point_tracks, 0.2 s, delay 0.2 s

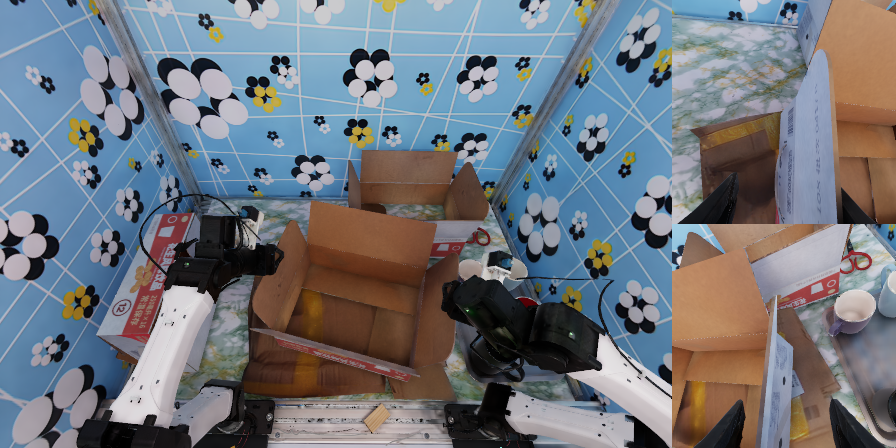R 262 146 659, -4 -17 99, 93 35 10, 60. L -160 74 750, 38 -3 92, 92 0 -38, 59. Camera 886, 1 -64 -76
0: (490.1, 319.8, 0.540)
1: (443.1, 286.8, 0.655)
2: (476.8, 299.4, 0.663)
10: (235.6, 262.1, 0.639)
11: (283.6, 255.4, 0.734)
12: (256.0, 254.2, 0.765)

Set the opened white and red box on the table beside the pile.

0: (509.9, 317.9, 0.492)
1: (457.9, 283.7, 0.609)
2: (495.5, 297.7, 0.613)
10: (234.7, 273.6, 0.614)
11: (281.2, 262.9, 0.714)
12: (255.8, 260.7, 0.738)
